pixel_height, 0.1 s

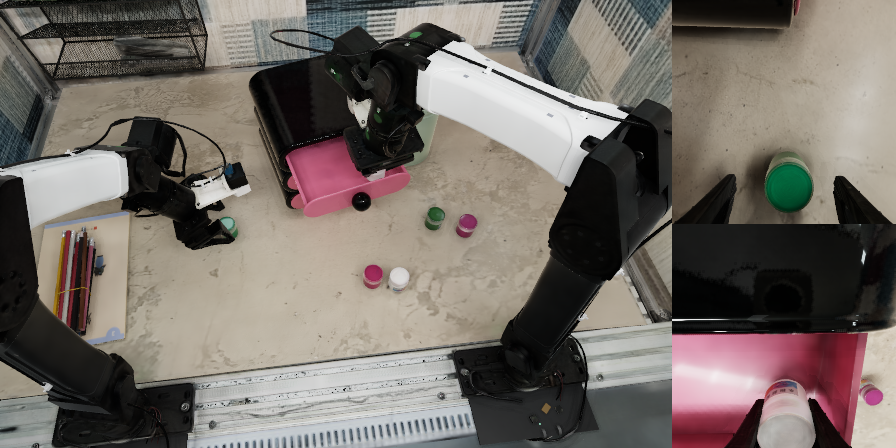R 62 554 435, -5 98 20, 94 -3 35, 33. L -208 674 404, 46 87 17, 36 -1 -93, 70. Camera 714, 0 86 51, 100 0 0

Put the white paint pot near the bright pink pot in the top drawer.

R374167159502498504467 L227227021499500500501
